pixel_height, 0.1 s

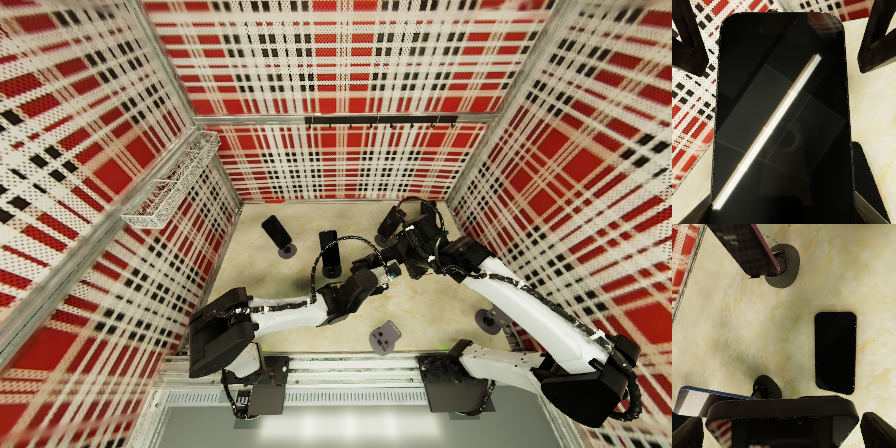R 208 561 344, -11 81 58, 56 53 -64, 93. L 136 608 322, 56 33 76, 54 55 -64, 72. Camera 799, 0 77 63, 100 0 0

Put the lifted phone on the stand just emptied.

R401251233501500500501 L378265191500500500460
